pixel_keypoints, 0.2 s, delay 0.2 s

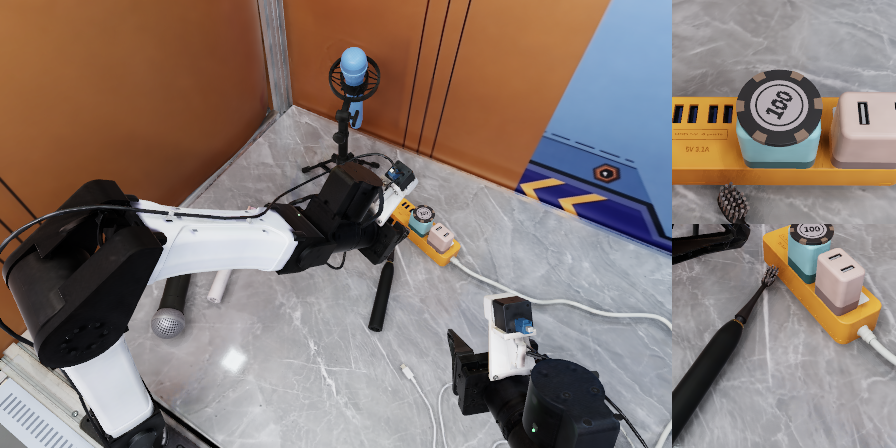R 180 147 561, -14 -46 88, 99 -12 9, 54. L 95 2 726, 62 -6 78, 64 61 -46, 49. Camera 709, 0 -59 -80

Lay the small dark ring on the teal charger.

R685783500608674500666661500 L482544466550532454523495453
